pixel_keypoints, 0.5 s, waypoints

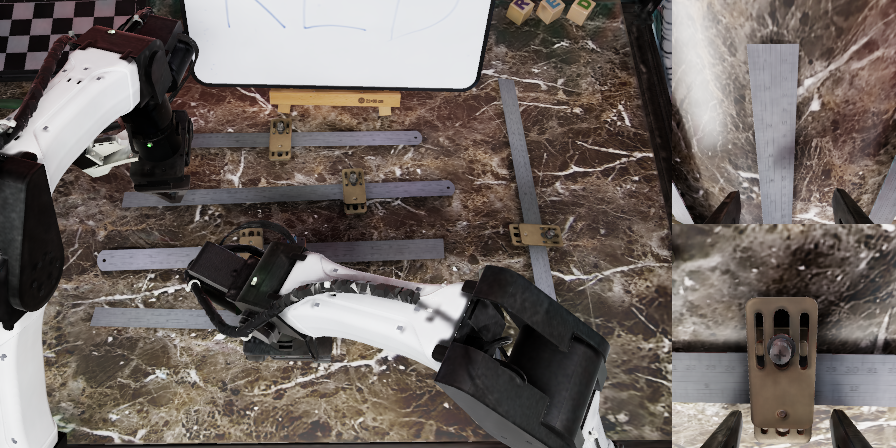R -56 153 819, -1 38 92, 100 1 0, 52. L -221 -61 877, 1 46 89, -5 -89 46, 56. Camera 839, 2 -38 -93

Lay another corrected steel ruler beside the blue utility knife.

R452641498444675499468675499 L317355497342401496339464500
